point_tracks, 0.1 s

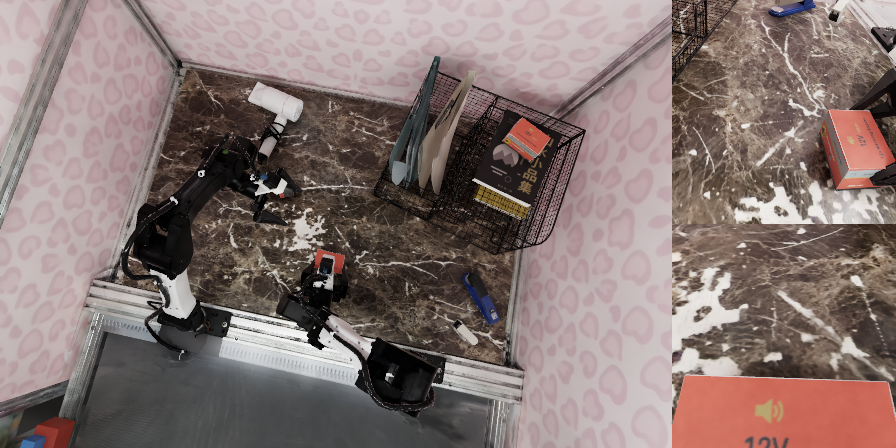R -21 121 1031, 17 -69 71, 98 19 -5, 81. L -121 -48 965, 87 44 24, -34 87 -35, 96. Camera 1068, 0 -18 -98
0: (319.9, 302.4, 0.946)
1: (310.9, 263.3, 1.034)
2: (346.0, 270.4, 1.029)
10: (248.4, 185.0, 0.937)
11: (281.7, 225.2, 0.945)
12: (298.7, 187.6, 0.985)

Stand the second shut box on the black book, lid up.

0: (320.0, 301.5, 0.944)
1: (313.5, 262.8, 1.032)
2: (344.8, 269.5, 1.027)
10: (248.4, 185.1, 0.937)
11: (281.7, 225.2, 0.945)
12: (298.8, 187.6, 0.985)
